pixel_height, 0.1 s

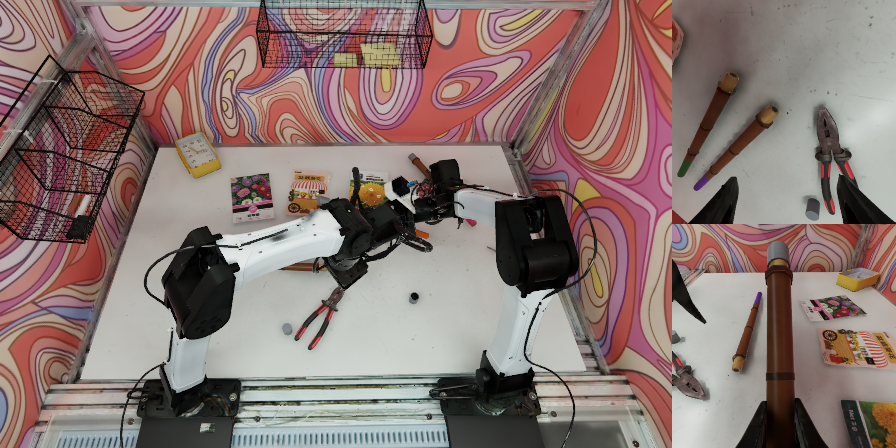R 99 728 521, -96 29 1, 1 -1 100, 19. L 4 738 397, -14 95 29, 62 31 -72, 66. Camera 854, 1 82 57, 100 -1 0

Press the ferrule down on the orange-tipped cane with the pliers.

R376217126500500500481 L334283085479480490501
